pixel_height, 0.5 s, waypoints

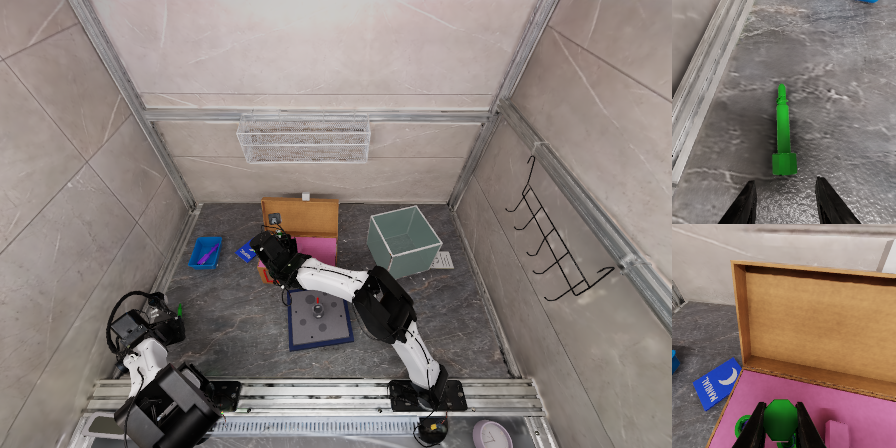R -174 711 546, -17 40 90, 98 2 18, 20. L -487 854 310, -19 79 58, 95 0 31, 40. Camera 905, 1 76 65, 100 -1 0

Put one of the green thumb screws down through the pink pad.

R281240181498500498480 L174326051500499500500
